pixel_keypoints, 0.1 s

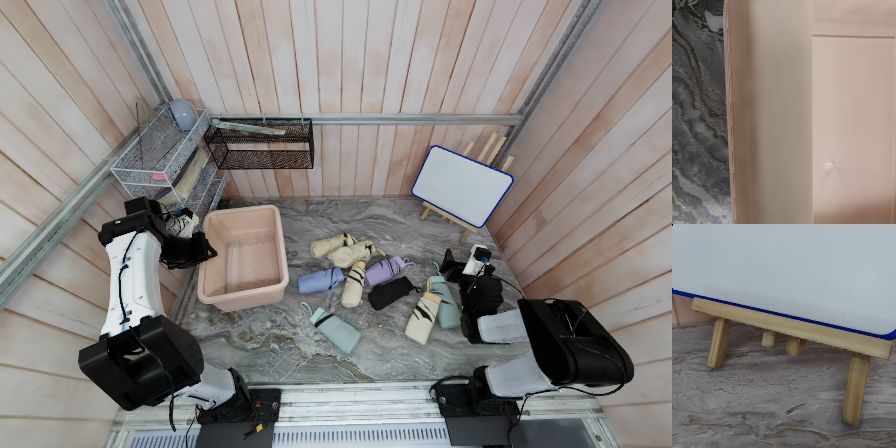R 404 99 786, 20 -69 69, 98 18 -11, 85. L -347 85 684, 21 25 95, 93 -36 -11, 14. Camera 800, 0 -63 -77

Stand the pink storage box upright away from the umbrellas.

R633596500 L336554531379560519374563520
